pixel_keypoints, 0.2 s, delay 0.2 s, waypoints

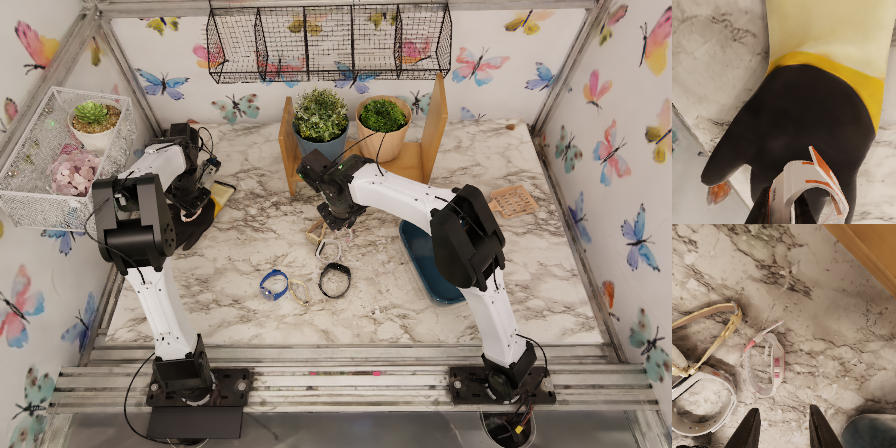R 22 -22 953, 7 20 98, 83 -56 5, 28. L -373 -45 1010, -29 41 87, 83 56 1, 12. Camera 883, -2 -55 -83

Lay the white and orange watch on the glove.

R505470503503499502517484501 L351444515355483511348476511
